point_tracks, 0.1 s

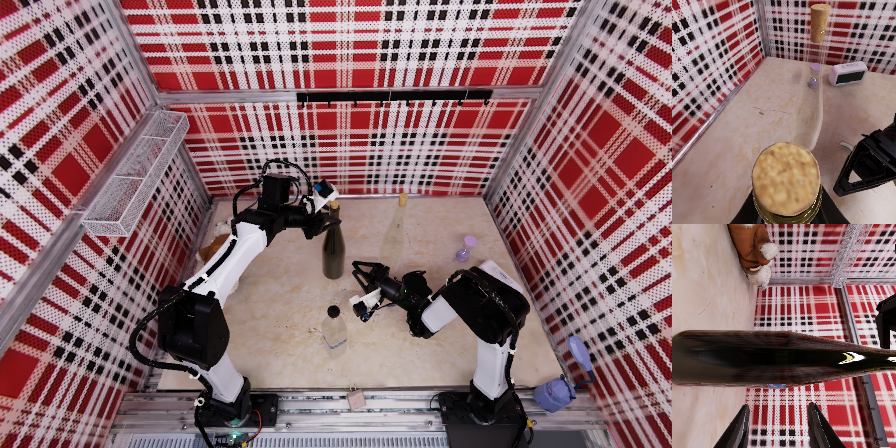R 61 134 877, -81 -43 40, -3 -65 -76, 43. L -5 -18 805, 84 1 55, 36 75 -56, 30. Camera 898, -1 -64 -77
0: (393.0, 290.8, 0.829)
1: (356.7, 275.1, 0.901)
2: (357.2, 263.6, 0.853)
10: (293.4, 216.7, 0.739)
11: (337.5, 224.4, 0.791)
12: (330.9, 210.8, 0.818)

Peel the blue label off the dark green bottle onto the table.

0: (394.5, 291.4, 0.832)
1: (358.1, 275.5, 0.904)
2: (358.8, 264.1, 0.857)
10: (294.0, 218.4, 0.737)
11: (337.1, 224.6, 0.791)
12: (334.8, 219.2, 0.803)
